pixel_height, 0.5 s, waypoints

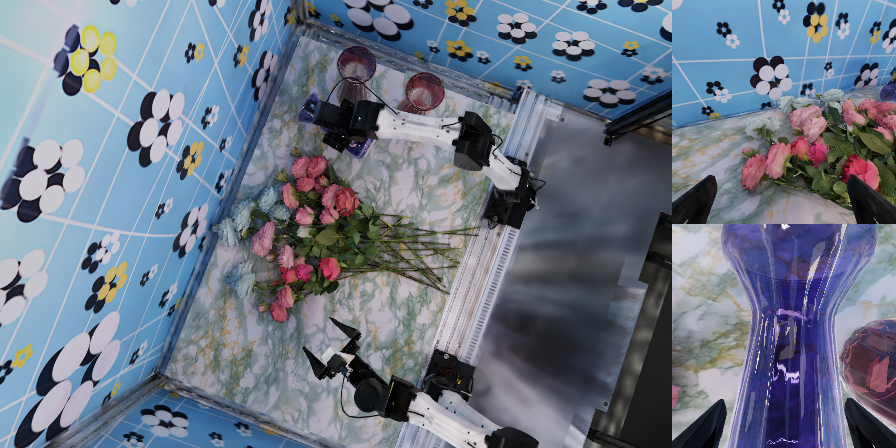R 5 1133 351, -22 93 29, 47 -16 87, 83. L -39 1011 -211, -73 18 66, 67 -1 74, 93. Camera 1210, 0 100 6, 100 0 0

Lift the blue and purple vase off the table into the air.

R328119094499503505501 L321336199500500500500
